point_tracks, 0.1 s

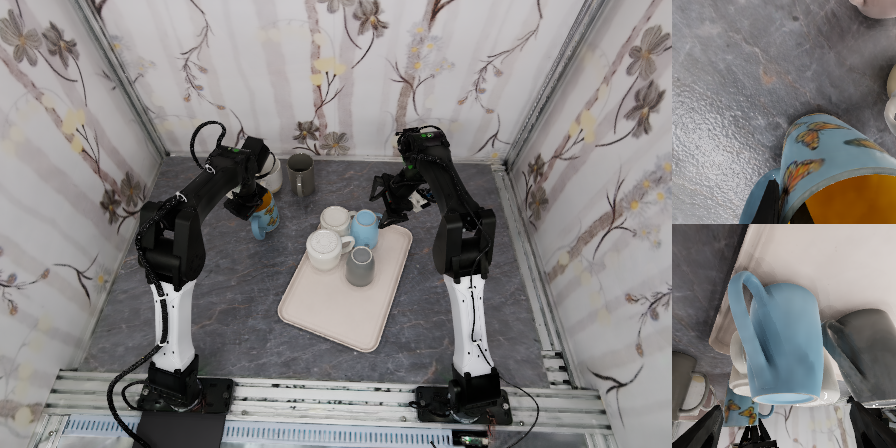R 111 -34 980, -50 56 66, 20 82 -54, 86. L -239 -32 1018, -14 42 90, 53 -73 42, 8. Camera 921, 0 -56 -83
0: (406.6, 182.0, 0.900)
1: (373.2, 195.3, 1.009)
2: (383.6, 227.5, 0.951)
10: (244.8, 190.6, 0.910)
11: (251.6, 208.8, 1.024)
12: (245.1, 216.1, 1.012)

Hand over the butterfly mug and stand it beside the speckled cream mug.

0: (401.6, 182.6, 0.911)
1: (368.9, 194.3, 1.020)
2: (378.8, 227.2, 0.965)
10: (244.8, 185.7, 0.898)
11: (252.1, 203.2, 1.013)
12: (247.5, 208.6, 1.006)
